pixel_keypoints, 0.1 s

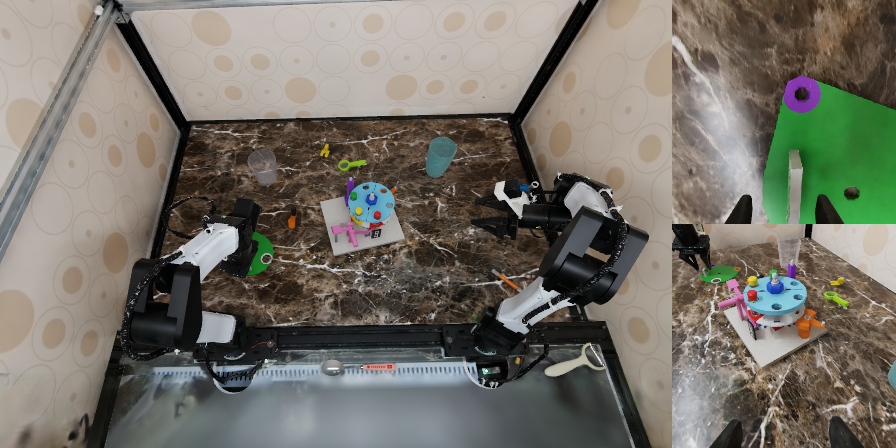R 345 -30 852, -86 -11 50, 35 -84 42, 55. L -259 112 954, -22 40 89, 28 -85 45, 39. Camera 923, -2 -47 -88

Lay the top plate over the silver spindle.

R698489500639503498645461502 L405540512410548509402573514
